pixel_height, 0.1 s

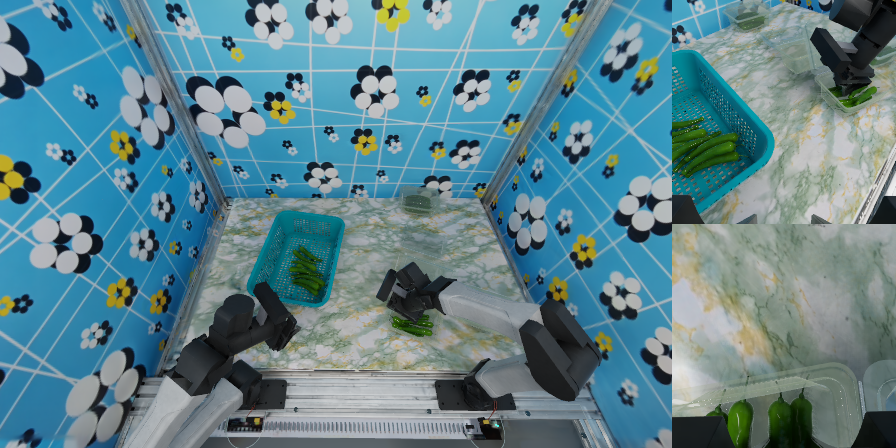R 227 853 343, -21 94 27, 48 -14 87, 30. L -119 700 255, 66 51 55, 64 0 -77, 44. Camera 875, -1 77 64, 100 1 0

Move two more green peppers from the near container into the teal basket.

R410314019498500499495 L292323175500500500499
